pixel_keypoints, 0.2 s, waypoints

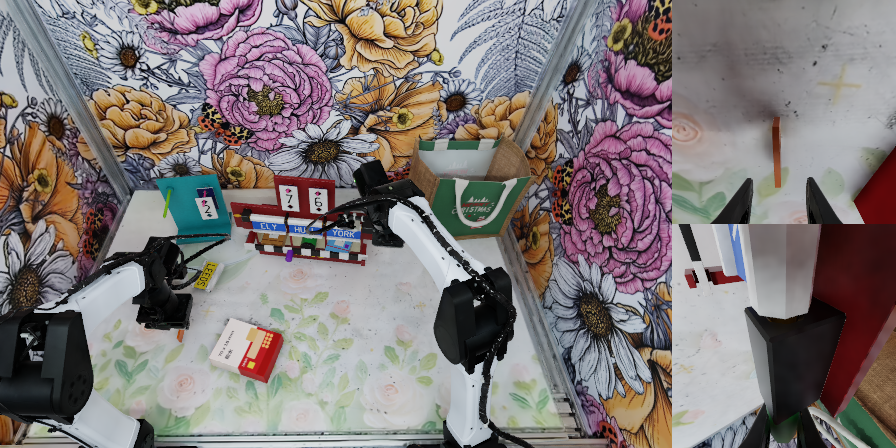R 135 15 915, 25 20 95, 11 -98 17, 17. L -364 232 897, 0 63 78, 100 0 1, 38. Camera 885, 1 -65 -76

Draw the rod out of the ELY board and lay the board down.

R551494500557517501558502499 L322600470367627479336616500
